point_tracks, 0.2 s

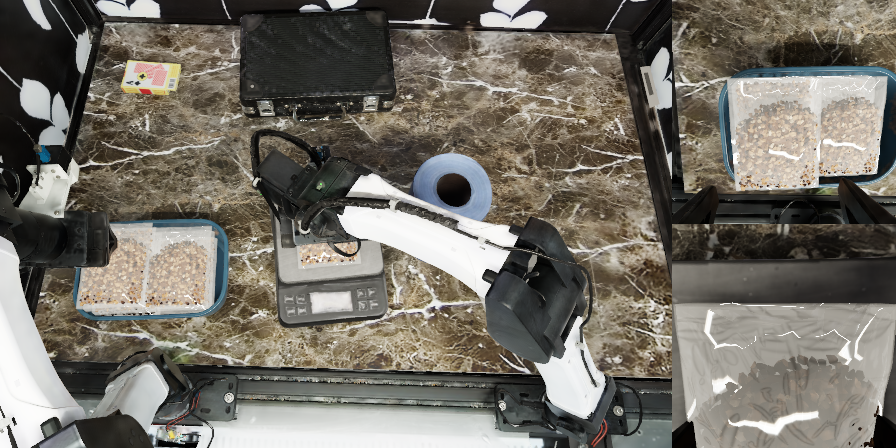R -16 4 801, -2 11 99, 99 -10 3, 93. L -347 27 655, -1 10 99, 100 -3 1, 75. Camera 821, 1 -35 -94
0: (325.9, 217.7, 0.682)
1: (292.3, 230.0, 0.799)
2: (360.0, 223.3, 0.802)
10: (26.2, 236.8, 0.535)
11: (116.7, 242.6, 0.655)
12: (46.5, 244.4, 0.654)

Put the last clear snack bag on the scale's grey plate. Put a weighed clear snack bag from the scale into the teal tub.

0: (333.0, 213.1, 0.647)
1: (299.3, 229.2, 0.766)
2: (370.7, 221.2, 0.766)
10: (26.1, 236.8, 0.535)
11: (116.5, 242.6, 0.655)
12: (46.6, 244.4, 0.654)
